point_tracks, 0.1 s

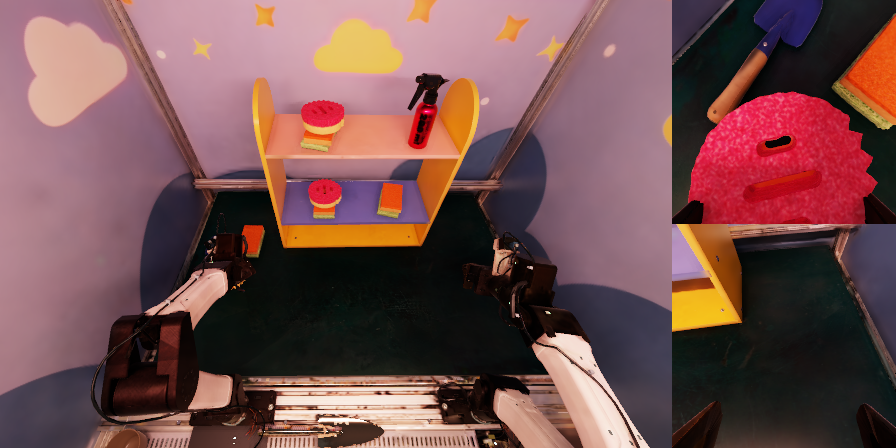R 401 126 704, 11 -21 97, 99 12 -8, 97. L -327 159 810, -35 19 92, 78 -49 40, 84. Camera 799, 1 -63 -78
0: (507.8, 291.3, 0.587)
1: (461.9, 267.8, 0.709)
2: (506.6, 273.5, 0.699)
10: (230.2, 274.6, 0.700)
11: (246.2, 266.0, 0.831)
12: (214.8, 284.9, 0.789)

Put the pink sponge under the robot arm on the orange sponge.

0: (507.9, 291.3, 0.587)
1: (461.9, 267.8, 0.709)
2: (506.5, 273.5, 0.699)
10: (230.1, 273.7, 0.698)
11: (240.4, 268.6, 0.821)
12: (221.3, 279.9, 0.796)
